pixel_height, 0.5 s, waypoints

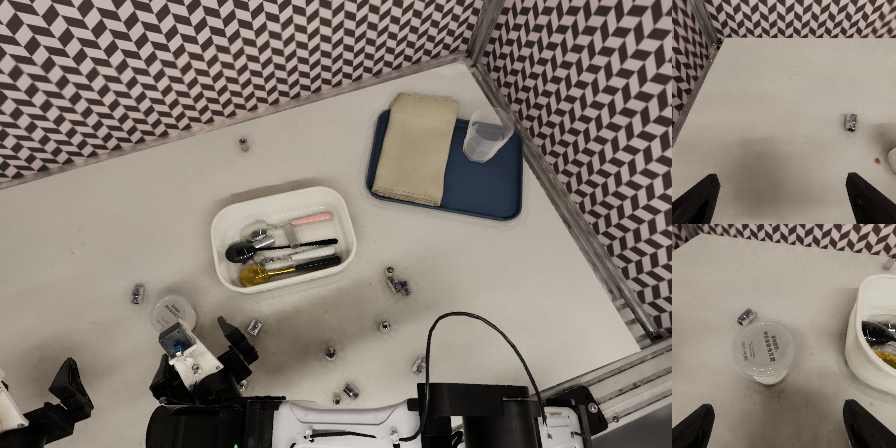R -210 686 96, -51 50 70, 81 1 58, 89. L -421 653 41, -30 48 82, 94 0 34, 89. Camera 766, 1 92 40, 100 -1 0

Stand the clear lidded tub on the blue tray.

R194348064503496498501 L036379113500500500501
